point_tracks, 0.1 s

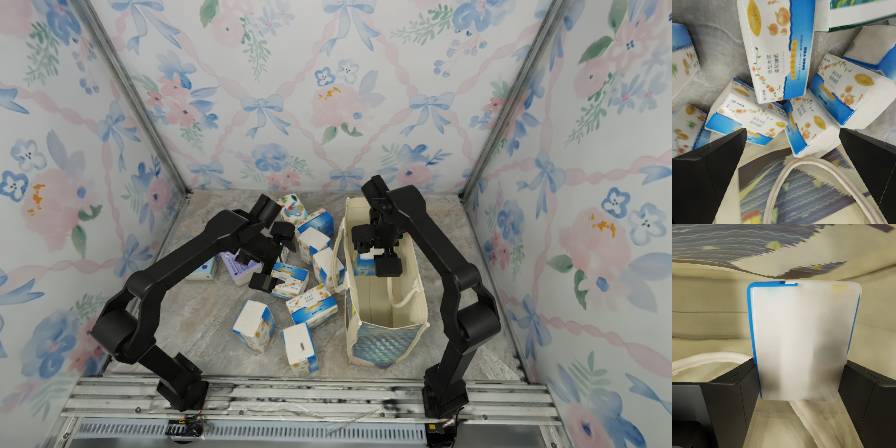R 121 75 794, -2 49 87, -3 -87 49, 52. L -133 114 802, 39 47 79, 28 -88 39, 86. Camera 867, 1 -63 -77
0: (388.8, 230.8, 0.690)
1: (382.2, 264.0, 0.777)
2: (379.4, 239.7, 0.812)
10: (261.6, 247.8, 0.707)
11: (293.9, 247.8, 0.822)
12: (280.7, 284.1, 0.781)

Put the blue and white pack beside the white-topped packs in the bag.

0: (388.1, 233.2, 0.703)
1: (381.0, 259.5, 0.798)
2: (379.8, 249.1, 0.814)
10: (263.5, 247.4, 0.719)
11: (293.0, 249.5, 0.837)
12: (279.6, 284.5, 0.792)
